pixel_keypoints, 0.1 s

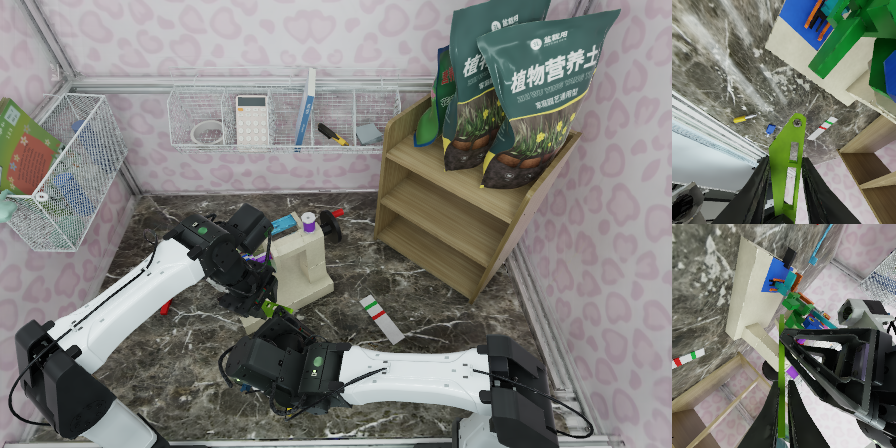R -102 169 722, -22 -37 90, -66 -62 -42, 9. L -137 165 760, 29 60 74, 43 -78 46, 31. Camera 879, -1 -64 -77

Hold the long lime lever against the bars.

R453699500451637497443629503 L403579500434617491429631510
